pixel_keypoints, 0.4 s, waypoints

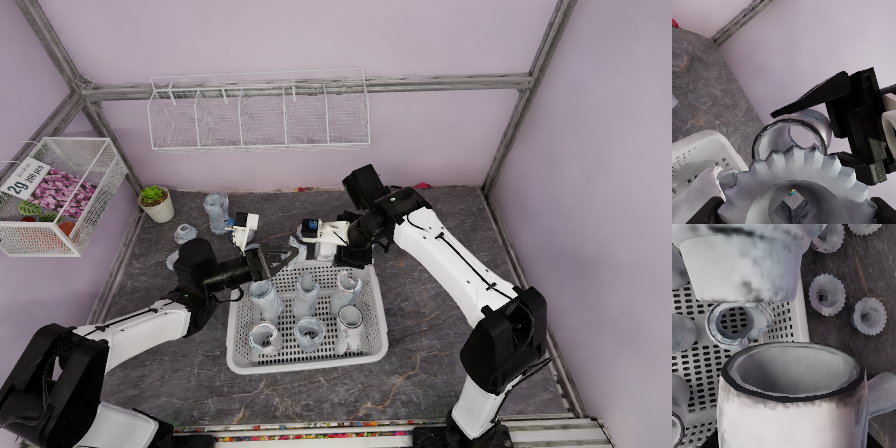R 5 57 788, -45 36 82, 5 -90 42, 57. L -98 64 764, 92 -29 26, 22 -14 -96, 70. Camera 876, -1 -64 -77

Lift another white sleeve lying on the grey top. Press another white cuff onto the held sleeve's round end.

R530510500501549511503528489 L406562508462533536459536483
